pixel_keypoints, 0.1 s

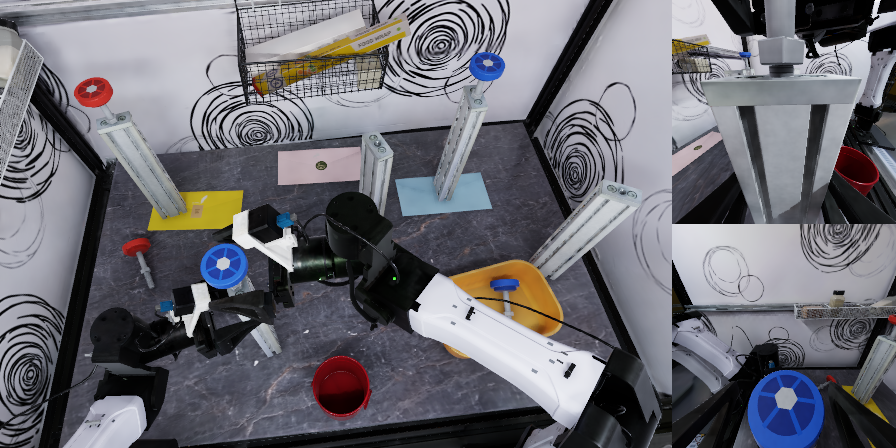R -146 59 530, -99 12 -2, -11 -85 52, 91. L -137 127 661, 93 -34 16, 37 81 -46, 61. Camera 865, -1 -50 -87

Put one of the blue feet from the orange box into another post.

R478526511402639478377520471 L341661500420643508410595493
